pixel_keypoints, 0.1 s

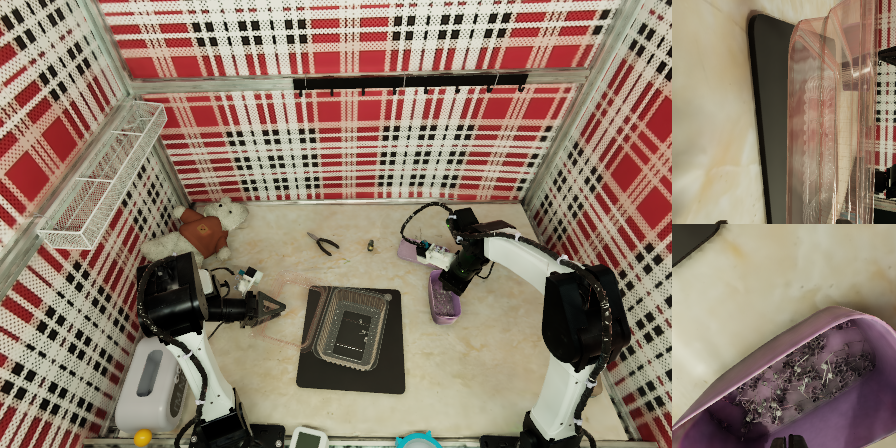R 288 162 934, -12 58 81, 62 -59 51, 3. L -152 226 940, 92 11 39, 38 -53 -76, 47. Camera 899, -3 -66 -75

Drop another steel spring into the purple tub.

R631562506609596509611591505 L395628500446621497439636503
